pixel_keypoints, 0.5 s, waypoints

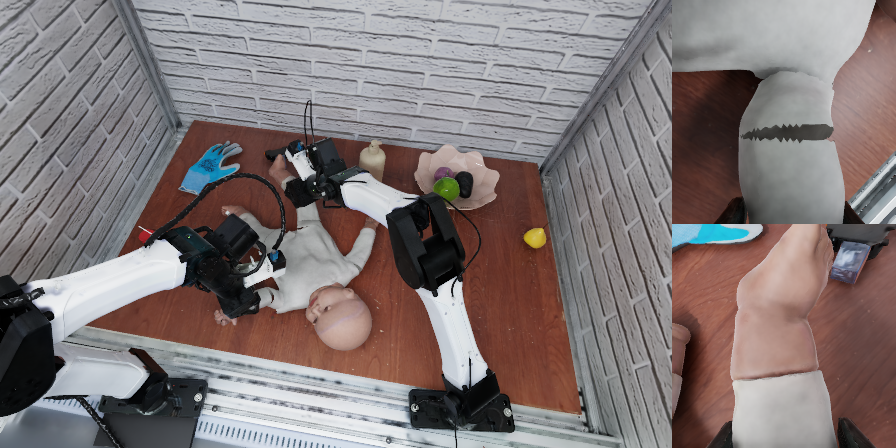R -102 -90 974, -57 -1 82, 74 -43 51, 49. L -185 164 799, 22 52 83, 49 67 -55, 43. Camera 846, 2 -56 -83

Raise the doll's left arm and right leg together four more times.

R494451428446447406464425405 L424539492430609479419580472
